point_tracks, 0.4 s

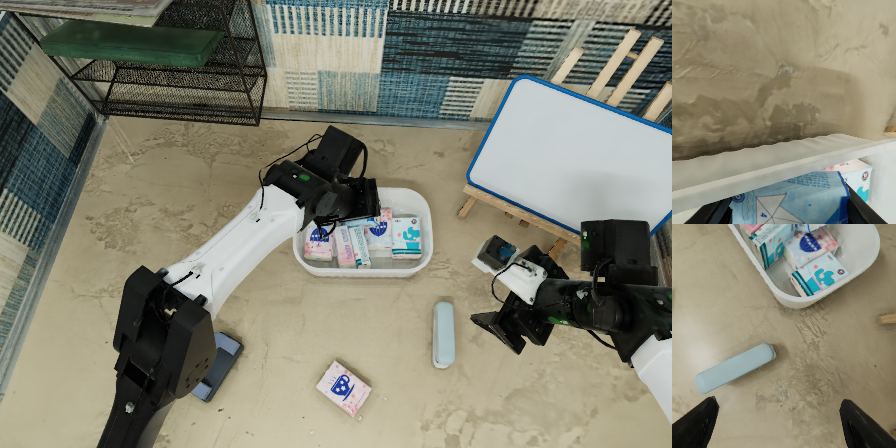R 235 105 642, -46 5 89, 57 -74 34, 91. L 43 -32 801, 42 8 90, 90 -15 -40, 65. Camera 762, -1 -42 -91
0: (569.3, 303.1, 0.536)
1: (476.4, 325.1, 0.623)
2: (509.8, 265.4, 0.662)
10: (331.2, 198.2, 0.692)
11: (380.3, 203.0, 0.784)
12: (338.3, 210.8, 0.818)

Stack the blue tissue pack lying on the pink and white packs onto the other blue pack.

0: (569.2, 303.3, 0.536)
1: (476.1, 325.5, 0.623)
2: (509.7, 265.2, 0.662)
10: (329.8, 184.1, 0.621)
11: (373.1, 193.8, 0.720)
12: (349.2, 197.5, 0.738)
